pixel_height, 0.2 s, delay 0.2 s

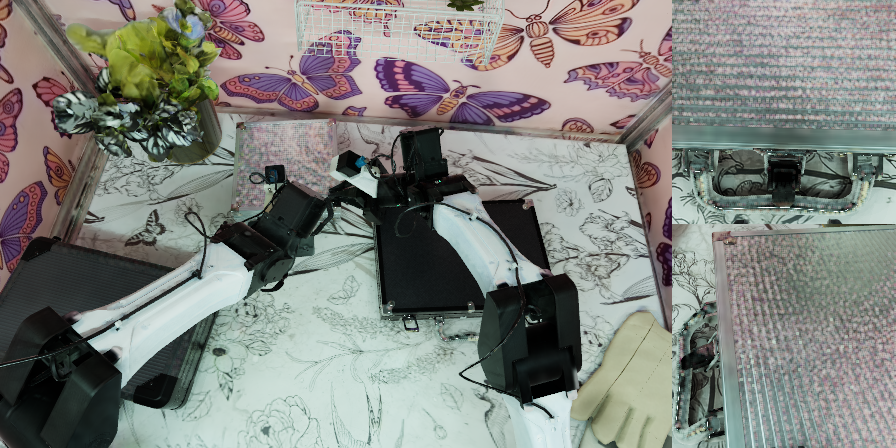R -7 697 385, -88 43 17, 16 -7 98, 8. L -95 702 320, -3 81 59, 100 -1 7, 33. Camera 775, -1 91 42, 100 1 0

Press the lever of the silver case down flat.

R338205048493501495499 L285231069498500501501
